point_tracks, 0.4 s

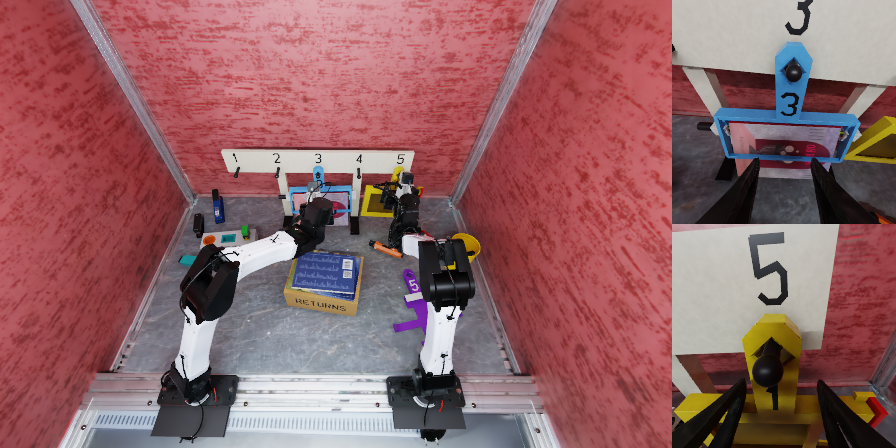R 212 -135 965, 2 -77 64, 100 5 4, 69. L -59 -68 930, 0 -54 84, 100 -7 -5, 54. Camera 881, 0 -63 -77
0: (401.5, 210.9, 0.889)
1: (384.2, 184.5, 0.964)
2: (409.6, 186.0, 0.967)
10: (316.1, 222.8, 0.829)
11: (329.4, 203.0, 0.928)
12: (307.4, 204.5, 0.932)

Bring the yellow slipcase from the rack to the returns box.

0: (401.5, 210.9, 0.889)
1: (384.1, 184.5, 0.964)
2: (409.8, 186.0, 0.967)
10: (298.9, 226.1, 0.792)
11: (312.3, 218.9, 0.912)
12: (292.3, 230.0, 0.911)
